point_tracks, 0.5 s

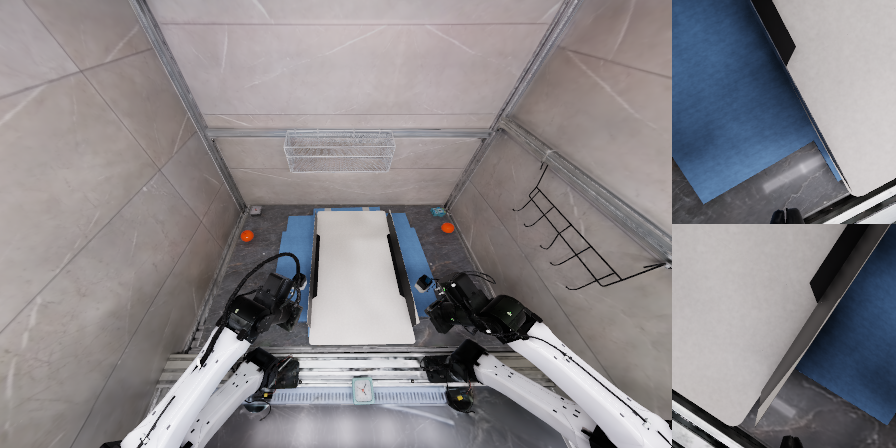R 297 283 632, -23 38 90, 83 -40 38, 0. L -138 278 630, 18 37 91, 89 34 -31, 0. Camera 799, 0 -64 -77
0: (457.9, 313.3, 0.524)
1: (426.5, 313.9, 0.628)
2: (430.5, 310.4, 0.635)
10: (275.8, 312.4, 0.521)
11: (295.5, 312.5, 0.627)
12: (290.4, 309.5, 0.633)

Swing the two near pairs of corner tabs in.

0: (457.3, 313.5, 0.527)
1: (427.5, 315.0, 0.631)
2: (431.5, 311.3, 0.638)
10: (275.1, 314.9, 0.522)
11: (294.1, 315.1, 0.628)
12: (289.0, 312.0, 0.634)
